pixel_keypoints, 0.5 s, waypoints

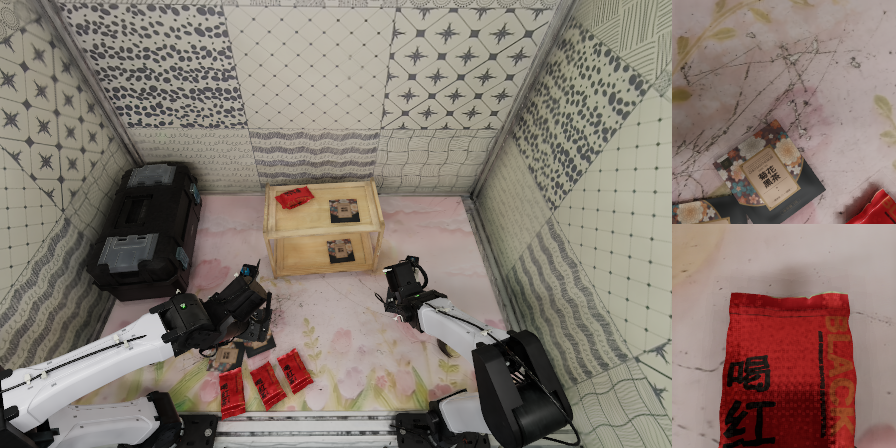R 190 203 904, 17 11 98, 97 14 -18, 49. L -193 211 756, 11 17 98, 98 16 -13, 78. Camera 882, 2 -63 -78

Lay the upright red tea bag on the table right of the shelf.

R572533617559529601579535607 L384748484419724502372740462
